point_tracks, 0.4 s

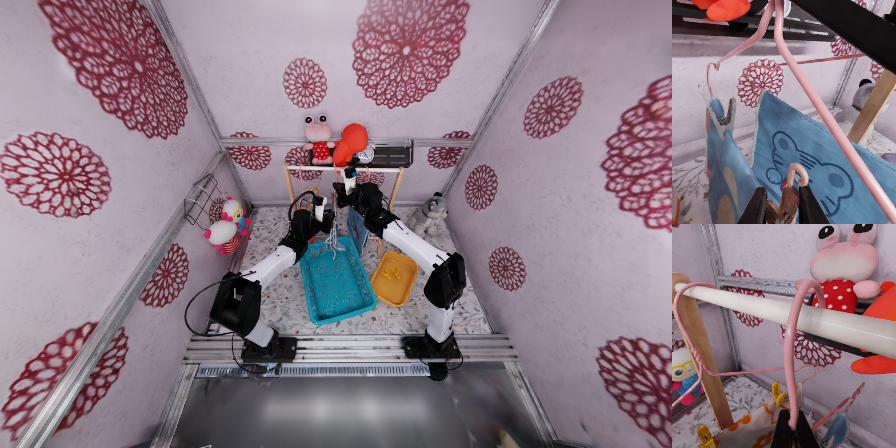R 0 -149 768, -63 -59 52, 78 -46 43, 4. L -17 -46 822, 61 -51 61, 79 36 -49, 23. Camera 891, 0 -63 -77
0: (357.2, 201.9, 0.707)
1: (333.7, 186.7, 0.763)
2: (338.4, 184.4, 0.773)
10: (312.2, 228.1, 0.749)
11: (336.0, 214.6, 0.811)
12: (327.9, 211.2, 0.832)

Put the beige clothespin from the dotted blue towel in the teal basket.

0: (356.7, 202.3, 0.706)
1: (333.2, 187.1, 0.763)
2: (337.2, 185.1, 0.772)
10: (312.6, 228.2, 0.751)
11: (336.1, 214.7, 0.814)
12: (328.4, 211.4, 0.834)
